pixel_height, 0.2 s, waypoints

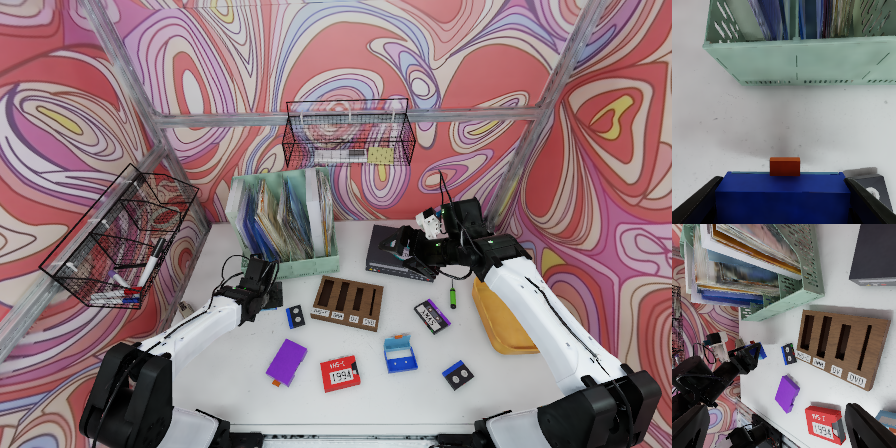R 126 552 434, -68 61 42, 66 75 -2, 90. L -243 742 449, -16 80 58, 98 9 15, 79. Camera 843, -2 71 70, 100 3 0

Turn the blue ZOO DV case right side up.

R384242325495481544500 L276271158537483473460
